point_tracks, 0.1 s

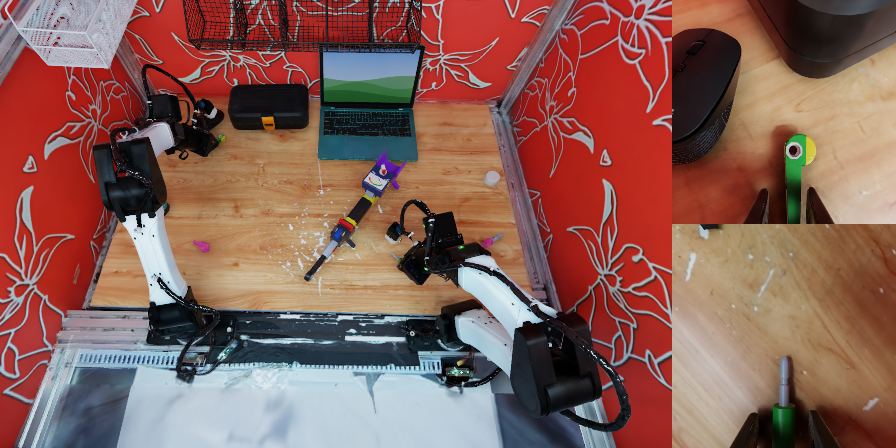R 177 98 911, -35 14 92, 66 -67 35, 30. L -376 -248 1078, 27 -13 95, 89 42 -20, 25. Camera 869, 1 -46 -89
0: (433.4, 260.3, 0.800)
1: (399.1, 269.3, 0.902)
2: (410.7, 255.5, 0.920)
10: (185.1, 138.7, 0.963)
11: (218.0, 145.1, 1.073)
12: (205.8, 139.6, 1.082)

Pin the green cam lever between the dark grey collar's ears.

0: (433.4, 260.3, 0.800)
1: (399.3, 269.2, 0.902)
2: (410.6, 255.6, 0.920)
10: (185.2, 140.0, 0.965)
11: (218.0, 146.6, 1.075)
12: (206.2, 141.3, 1.084)
